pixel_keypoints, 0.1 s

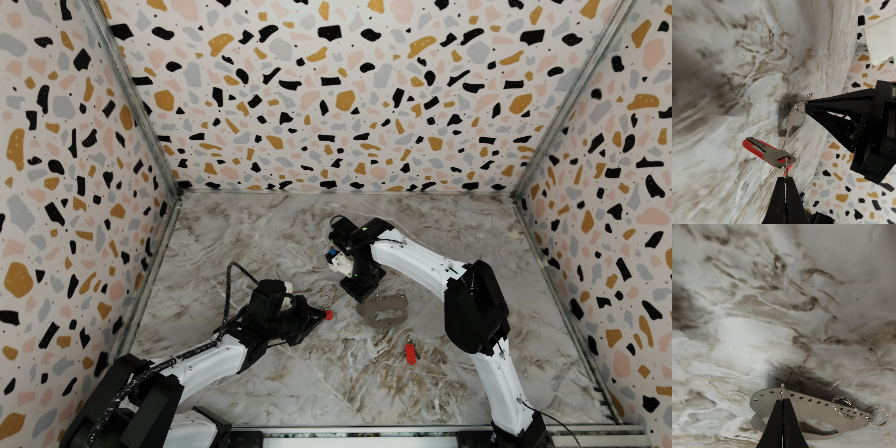R 63 183 919, -3 65 76, 69 -54 49, 2. L -35 215 849, 70 2 72, 45 -78 -42, 2. Camera 875, 2 -64 -77

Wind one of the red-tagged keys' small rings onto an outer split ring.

R528571503523614501528609497 L447647504489627501487633498
